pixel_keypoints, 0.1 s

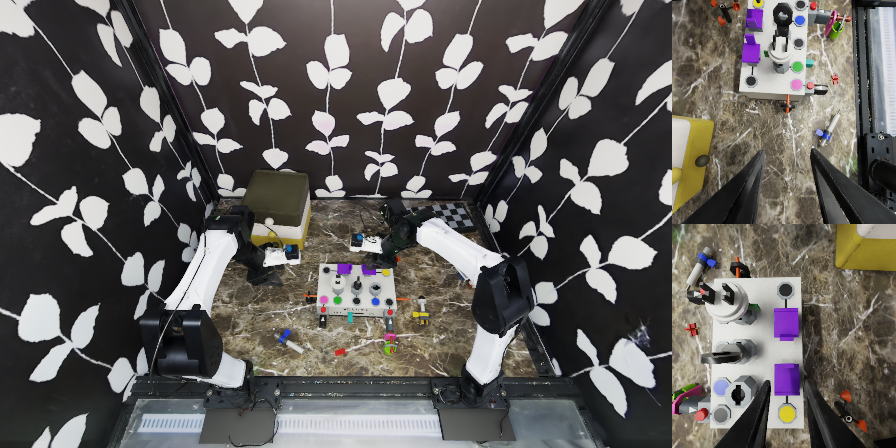R 104 119 861, -51 53 68, 4 -77 64, 35. L -157 143 773, 49 54 69, 4 77 -63, 50. Camera 886, 1 -63 -77

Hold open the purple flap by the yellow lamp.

R556531507531572503531546510 L414547500443595496445558503
